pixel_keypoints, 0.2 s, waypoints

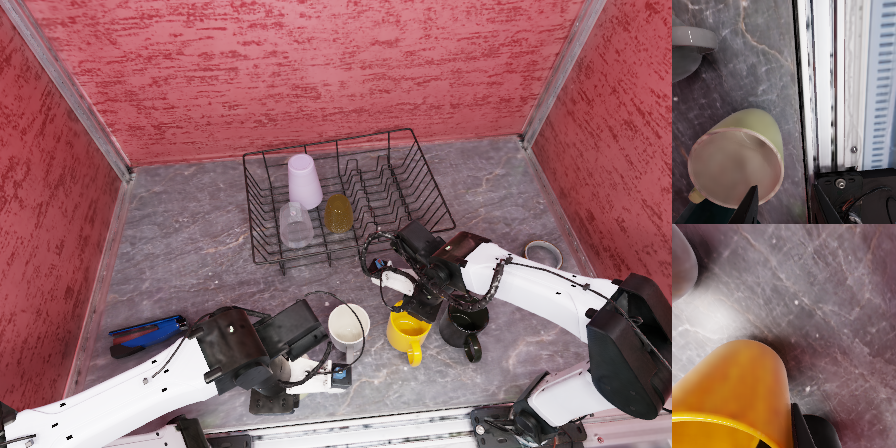R 159 168 824, -12 49 86, 45 -75 49, 8. L -77 275 669, 18 56 81, -1 82 -57, 36. Camera 854, -2 -56 -83

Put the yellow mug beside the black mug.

R596591503575628505578616500 L432716506454769508456722503
